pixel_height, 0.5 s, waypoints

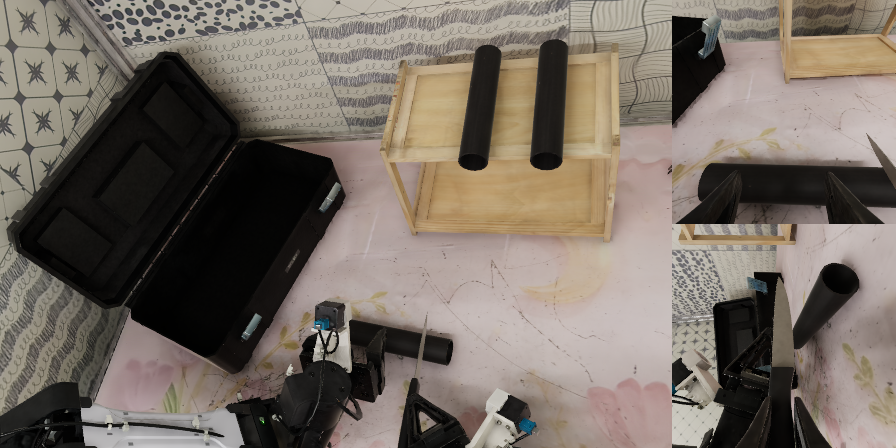R -134 776 238, -43 19 88, 7 98 -18, 18. L -209 779 351, 28 42 86, 95 0 -31, 61. Camera 866, -25 79 56, 95 30 0

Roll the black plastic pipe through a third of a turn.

R418410088500501499482 L371322073500502500499
